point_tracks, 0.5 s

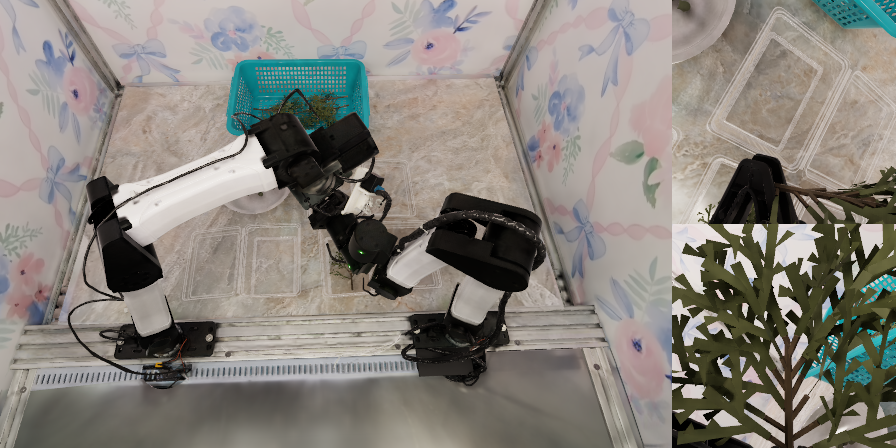R -35 -81 770, -47 -83 31, 56 -2 83, 6. L -25 -83 732, 7 -5 100, 79 -60 -9, 12. Camera 838, 0 -46 -89
0: (347.4, 233.7, 0.733)
1: (314.4, 183.2, 0.759)
2: (322.3, 184.2, 0.781)
10: (315.4, 175.9, 0.613)
11: (329.7, 175.2, 0.731)
12: (316.5, 185.4, 0.734)

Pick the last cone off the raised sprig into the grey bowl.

0: (350.8, 234.9, 0.769)
1: (325.7, 189.9, 0.823)
2: (332.6, 191.3, 0.836)
10: (300.4, 160.2, 0.617)
11: (323.9, 173.1, 0.733)
12: (314.8, 178.0, 0.736)
